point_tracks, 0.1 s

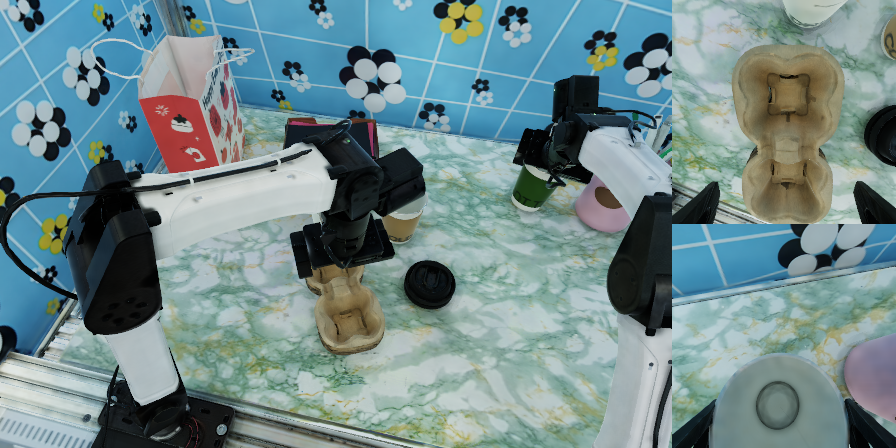R 415 -121 857, 27 2 96, 91 33 -26, 87. L 5 61 687, -5 47 88, 97 -20 16, 94. Camera 728, -1 -60 -80
0: (563.1, 150.4, 0.741)
1: (521.0, 153.9, 0.871)
2: (577.9, 169.8, 0.843)
10: (344.6, 227.9, 0.581)
11: (374.0, 255.4, 0.696)
12: (303.9, 271.2, 0.678)

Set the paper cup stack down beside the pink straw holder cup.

0: (563.5, 151.5, 0.742)
1: (522.3, 156.6, 0.871)
2: (578.0, 171.4, 0.843)
10: (344.6, 227.9, 0.581)
11: (374.1, 255.4, 0.697)
12: (303.7, 271.2, 0.678)
